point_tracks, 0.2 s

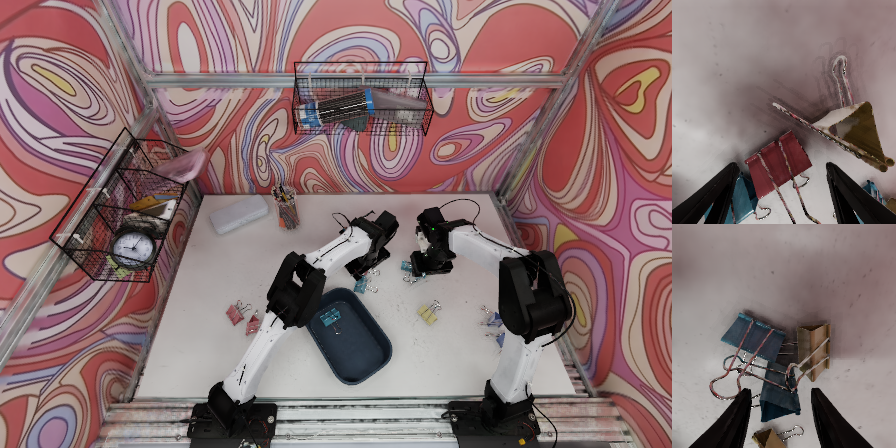R 265 143 966, -3 51 86, 99 -10 9, 53. L 92 132 1004, 3 44 90, 80 -55 24, 78. Camera 884, 0 -64 -77
0: (436.3, 254.8, 0.862)
1: (412.5, 273.1, 0.962)
2: (436.1, 270.4, 0.969)
10: (367.7, 252.6, 0.896)
11: (377.6, 257.1, 1.016)
12: (353.3, 275.5, 0.993)

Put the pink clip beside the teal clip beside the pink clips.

0: (436.1, 254.6, 0.864)
1: (412.2, 272.7, 0.964)
2: (435.5, 270.1, 0.971)
10: (367.5, 252.7, 0.897)
11: (377.9, 257.5, 1.016)
12: (353.5, 275.8, 0.994)
